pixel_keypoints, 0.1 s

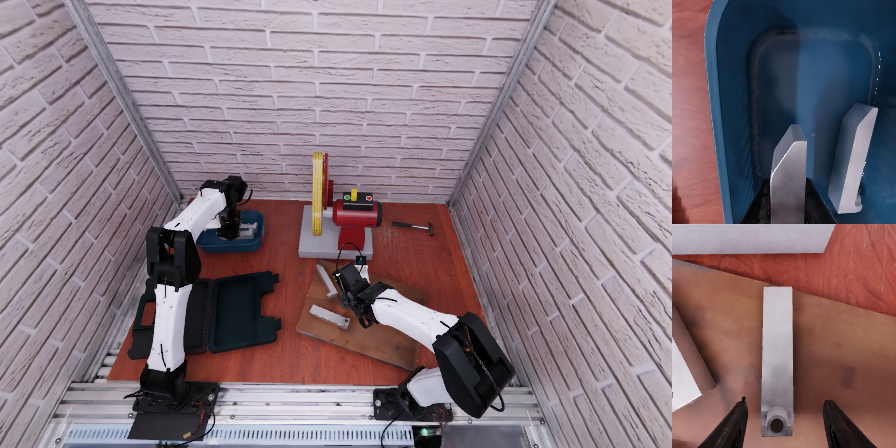R 69 216 888, 3 13 99, 100 5 -3, 52. L -370 40 1015, -24 54 81, -8 -84 54, 19. Camera 887, 3 -65 -76

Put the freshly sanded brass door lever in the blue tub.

R523612517511601514530603516 L397494530398520519398527529
